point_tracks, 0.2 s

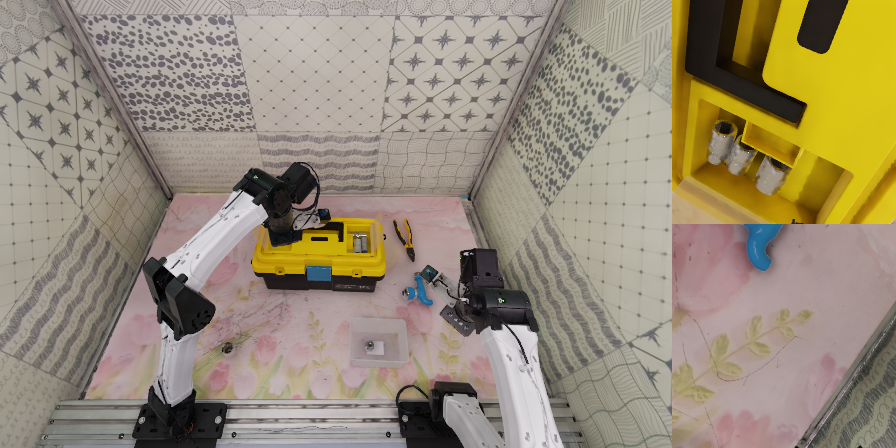R 288 191 728, 20 26 95, 67 -74 6, 54. L -133 26 822, -7 34 94, 24 92 -31, 10. Camera 873, 0 -65 -76
0: (473.5, 307.1, 0.615)
1: (451.9, 320.0, 0.726)
2: (473.0, 295.5, 0.730)
10: (280.0, 217.8, 0.710)
11: (285.4, 239.7, 0.818)
12: (283.2, 228.9, 0.827)

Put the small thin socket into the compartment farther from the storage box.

0: (473.5, 307.0, 0.615)
1: (452.0, 319.8, 0.726)
2: (473.0, 295.5, 0.730)
10: (278.6, 217.7, 0.715)
11: (281.8, 237.6, 0.824)
12: (280.5, 230.4, 0.830)
